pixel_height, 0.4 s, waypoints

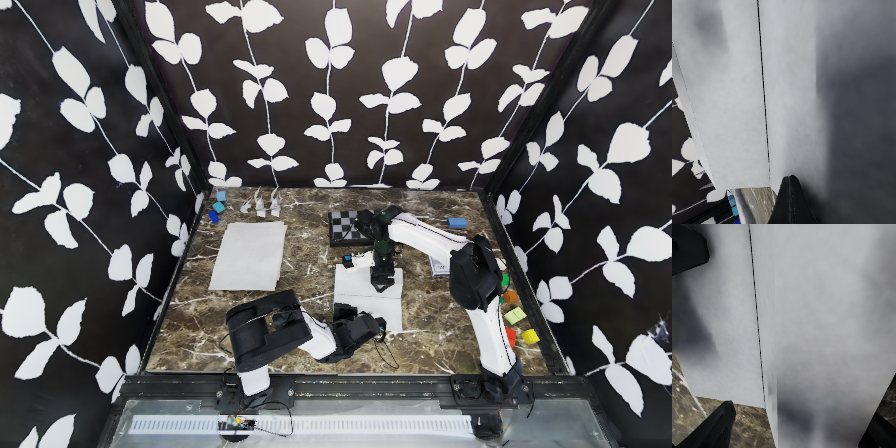R 147 828 438, 1 98 -17, 4 17 98, 82. L 45 873 364, 9 57 82, -5 82 -57, 0. Camera 885, 1 79 62, 100 -2 0

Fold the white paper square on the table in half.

R381277103512501500443 L345310003496502503500
